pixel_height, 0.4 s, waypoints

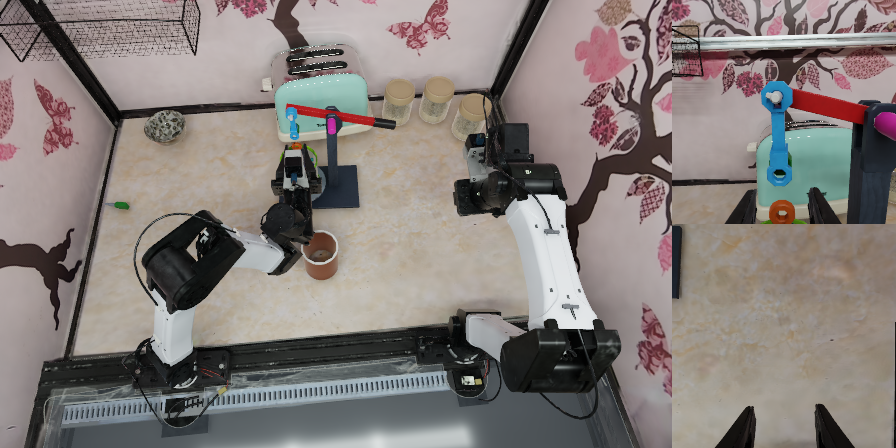R 265 700 412, -4 91 42, 99 -1 10, 40. L -94 682 524, -6 -25 97, 100 3 7, 31. Camera 915, -1 89 45, 100 1 0

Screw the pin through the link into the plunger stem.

R468199215500500500501 L294149247504500499501
